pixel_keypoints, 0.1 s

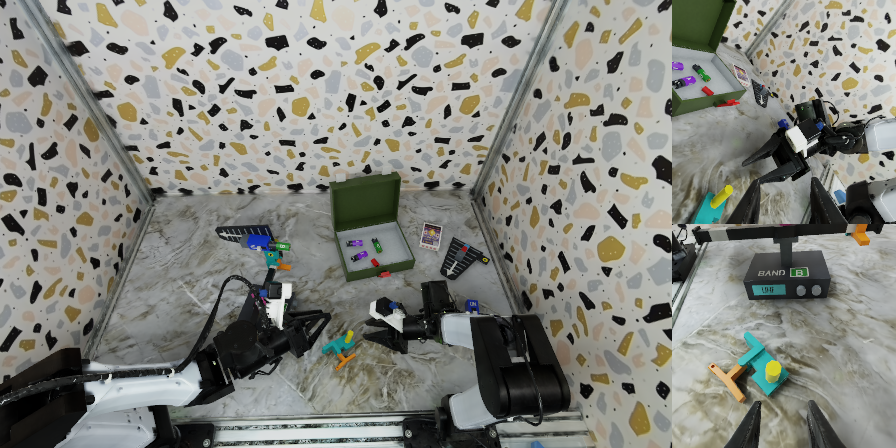R 84 262 847, -89 18 42, 17 -72 68, 33. L -33 196 725, 82 -35 45, 47 -4 -88, 32. Camera 884, 0 -64 -77

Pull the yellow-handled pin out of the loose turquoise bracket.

R581658495531680486534646494 L441697511494661537482650522
